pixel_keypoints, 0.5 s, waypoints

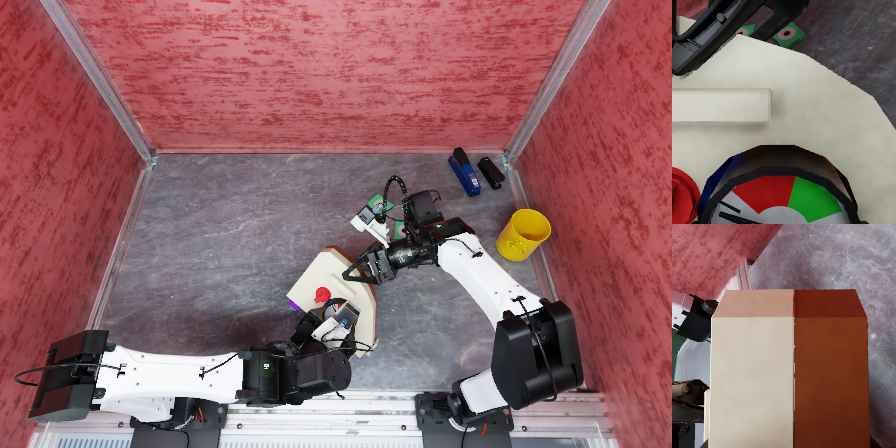R 34 96 788, -89 34 30, 25 -18 95, 56. L 2 195 765, 41 -38 83, 77 63 -9, 67. Camera 924, -1 -52 -85

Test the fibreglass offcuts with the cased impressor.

R570541500514572526518565476 L474704500522670499481618501
